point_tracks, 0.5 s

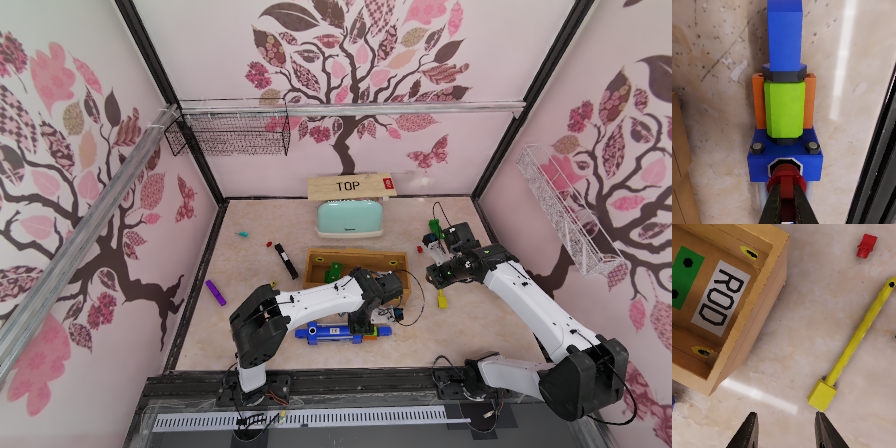R 294 157 812, -15 34 93, 91 -32 26, 36. L 66 297 791, 0 64 77, 3 77 -64, 6. Camera 888, -1 -64 -77
0: (456.6, 269.1, 0.700)
1: (426.5, 279.9, 0.805)
2: (441.6, 273.1, 0.819)
10: (361.5, 309.5, 0.699)
11: (358.9, 330.2, 0.783)
12: (358.2, 321.1, 0.800)

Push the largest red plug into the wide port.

10: (361.6, 310.8, 0.707)
11: (358.6, 330.0, 0.794)
12: (358.0, 323.2, 0.806)
